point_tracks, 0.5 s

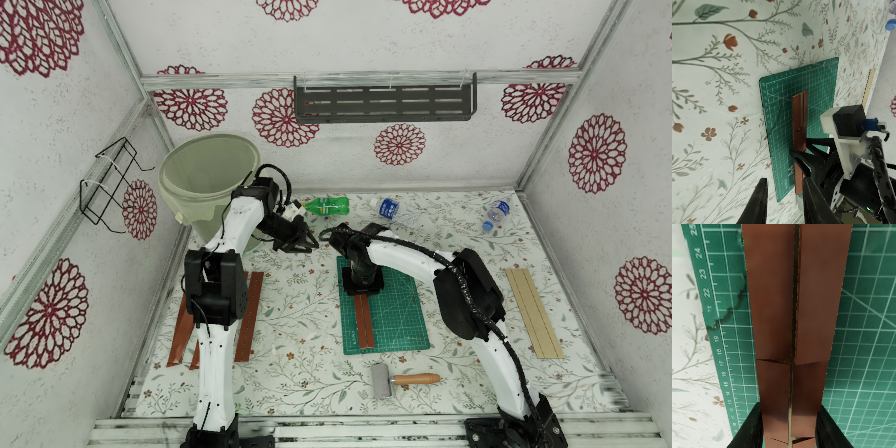R 66 189 944, -2 63 78, 100 -5 6, 36. L -67 62 938, 70 46 54, 71 -43 -56, 25. Camera 878, -2 -64 -77
0: (363.7, 270.4, 0.851)
1: (350.1, 294.1, 0.942)
2: (370.4, 292.9, 0.946)
10: (275.9, 226.3, 0.873)
11: (316.9, 243.4, 0.925)
12: (305.8, 250.0, 0.950)

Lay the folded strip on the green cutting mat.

0: (365.2, 273.0, 0.860)
1: (353.7, 296.6, 0.951)
2: (371.9, 295.3, 0.953)
